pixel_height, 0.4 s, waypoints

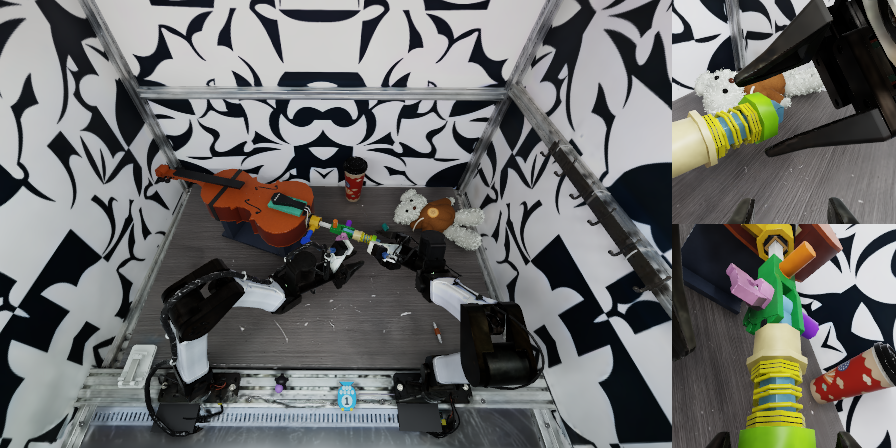R 129 727 500, -71 27 65, 30 -72 63, 50. L 70 741 447, 86 12 50, 50 1 -87, 35. Camera 897, 1 79 61, 100 -1 0

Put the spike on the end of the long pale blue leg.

R387247175494502501501 L356259156500500500501
